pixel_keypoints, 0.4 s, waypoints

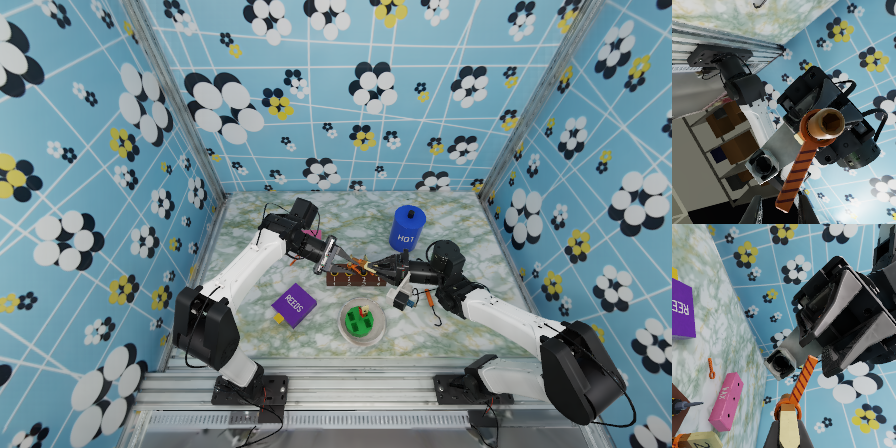R 97 115 728, -98 -8 17, -5 -79 -61, 8. L 43 110 697, 90 43 11, 42 -90 9, 21. Camera 884, -1 -62 -78

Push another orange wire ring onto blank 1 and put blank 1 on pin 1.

R557534533517538568517528593 L451550524493571558482588584
